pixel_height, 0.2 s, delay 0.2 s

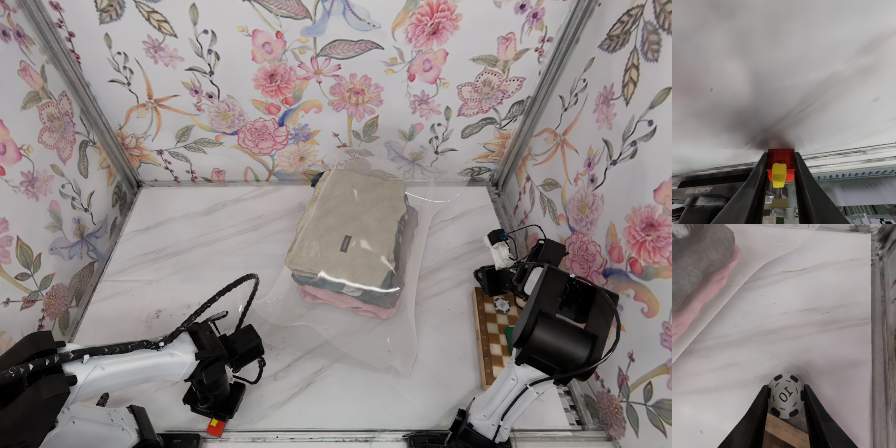R 368 832 524, -22 73 64, 96 6 26, 38. L -242 856 204, -6 98 -20, 97 1 -26, 27. Camera 876, -1 77 64, 100 1 0

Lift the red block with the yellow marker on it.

R500281084514512497489 L220414020500500500492
